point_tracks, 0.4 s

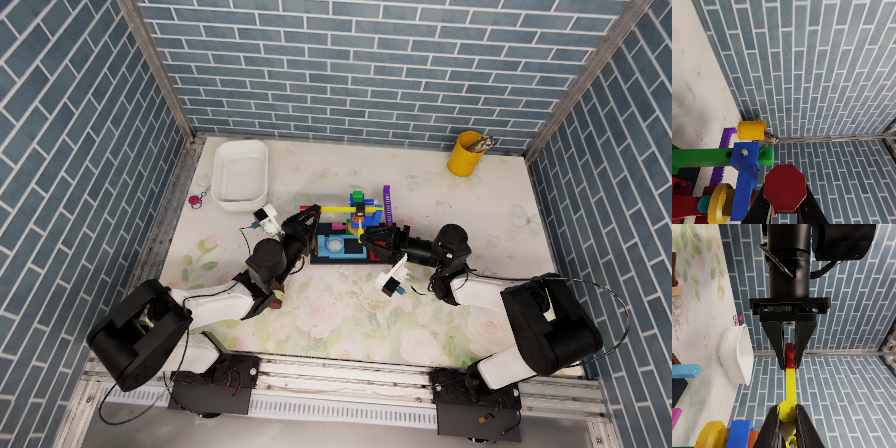R 68 36 800, -97 -22 9, 3 -49 -87, 12. L -50 -27 823, 48 -76 45, 5 -49 -87, 18. Camera 911, 2 -51 -86
0: (418.2, 251.5, 0.789)
1: (365.2, 242.8, 0.814)
2: (366.7, 236.4, 0.786)
10: (287.2, 253.3, 0.769)
11: (314.7, 208.5, 0.806)
12: (314.8, 216.7, 0.839)

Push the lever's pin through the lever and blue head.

0: (418.3, 250.5, 0.788)
1: (365.7, 240.0, 0.806)
2: (366.7, 236.2, 0.788)
10: (287.2, 253.3, 0.769)
11: (314.7, 210.1, 0.813)
12: (314.7, 215.2, 0.833)
